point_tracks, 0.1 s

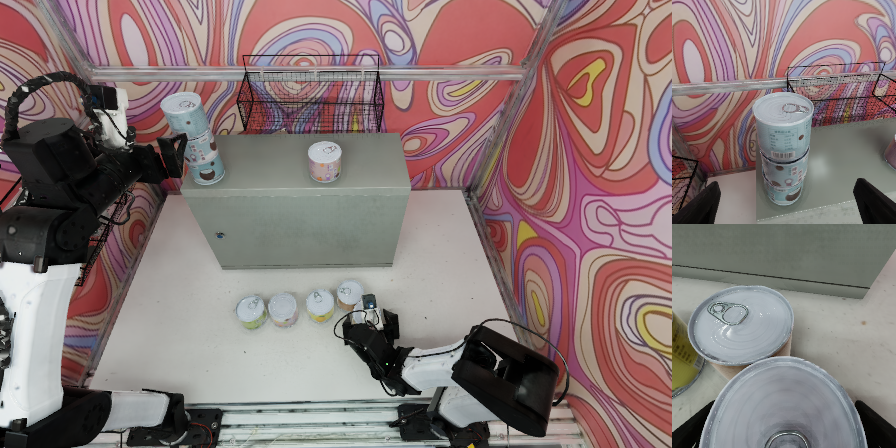R 83 249 885, -11 -34 93, 99 -13 6, 92. L -315 -150 574, 15 -66 74, 99 12 -10, 93. Camera 880, -1 -63 -78
0: (376.7, 347.4, 0.773)
1: (346.2, 319.7, 0.881)
2: (387.3, 313.5, 0.888)
10: (110.3, 175.5, 0.486)
11: (186.1, 140.8, 0.569)
12: (125.9, 135.1, 0.580)

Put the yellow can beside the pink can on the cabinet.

0: (375.8, 347.1, 0.774)
1: (344.4, 320.2, 0.881)
2: (385.4, 313.3, 0.891)
